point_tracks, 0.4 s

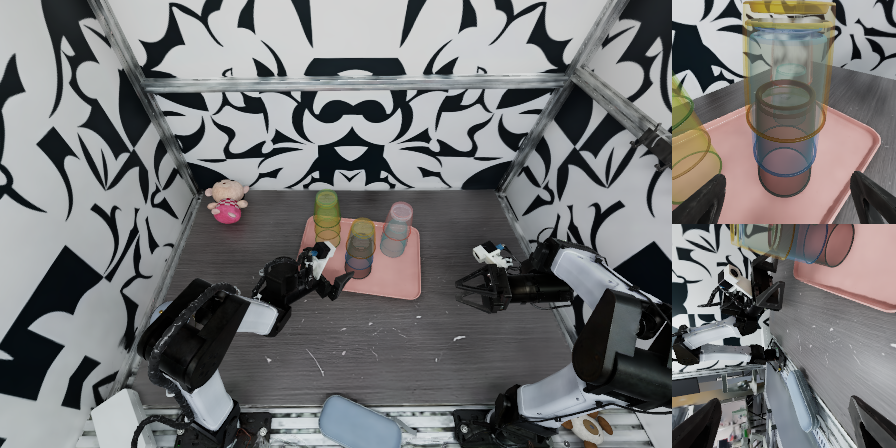R 284 152 670, -94 12 31, 33 50 80, 89. L 6 105 796, 76 -36 54, 63 60 -49, 89. Camera 802, 0 -62 -78
0: (522.1, 288.7, 0.632)
1: (461.9, 283.1, 0.626)
2: (461.4, 298.5, 0.713)
10: (301.7, 283.9, 0.731)
11: (351.8, 277.1, 0.769)
12: (325.9, 250.0, 0.823)

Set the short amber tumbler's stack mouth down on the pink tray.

0: (522.1, 288.7, 0.632)
1: (461.9, 283.1, 0.626)
2: (461.4, 298.6, 0.714)
10: (301.7, 283.3, 0.730)
11: (351.9, 276.3, 0.768)
12: (325.8, 249.2, 0.822)
